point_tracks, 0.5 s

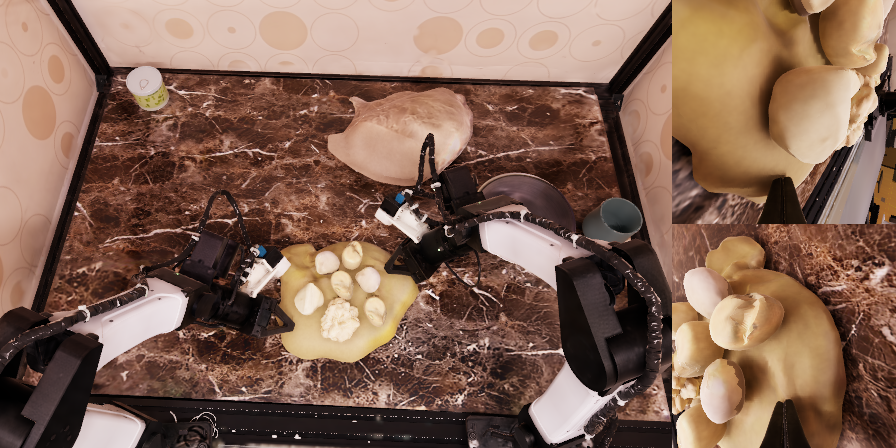R 100 76 867, -65 37 66, 54 -39 75, 2. L -86 173 829, 74 37 56, 60 1 -80, 2. Camera 866, 0 -42 -91
0: (445.3, 243.1, 0.787)
1: (389.1, 269.2, 0.859)
2: (394.7, 263.5, 0.875)
10: (225.6, 305.2, 0.762)
11: (289.6, 325.9, 0.820)
12: (282.9, 323.6, 0.838)

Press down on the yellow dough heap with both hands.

0: (454.1, 244.9, 0.775)
1: (393.2, 271.8, 0.840)
2: (402.7, 262.4, 0.868)
10: (217.8, 302.0, 0.752)
11: (283.9, 323.9, 0.807)
12: (277.3, 321.4, 0.826)
